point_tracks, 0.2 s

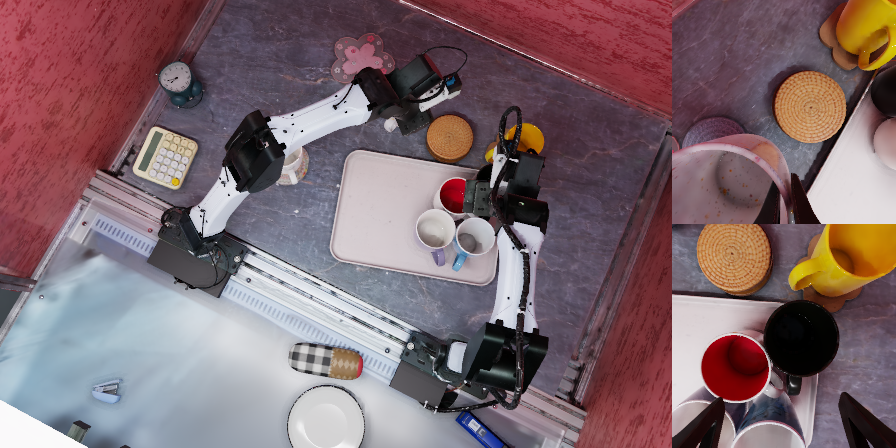R 320 -61 1176, 4 -18 98, 100 8 -2, 88. L 185 -237 1227, 48 0 88, 36 91 -20, 10. Camera 1299, 0 -19 -98
0: (506.0, 203.2, 1.058)
1: (465.0, 192.7, 1.177)
2: (517.3, 196.6, 1.174)
10: (400.9, 103.7, 1.121)
11: (424.6, 120.2, 1.224)
12: (419.1, 108.1, 1.230)

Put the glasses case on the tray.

0: (484.2, 235.7, 1.046)
1: (437.6, 228.1, 1.160)
2: (488.9, 215.9, 1.166)
10: (396.4, 85.4, 1.148)
11: (418.4, 97.0, 1.253)
12: (413.2, 88.7, 1.257)
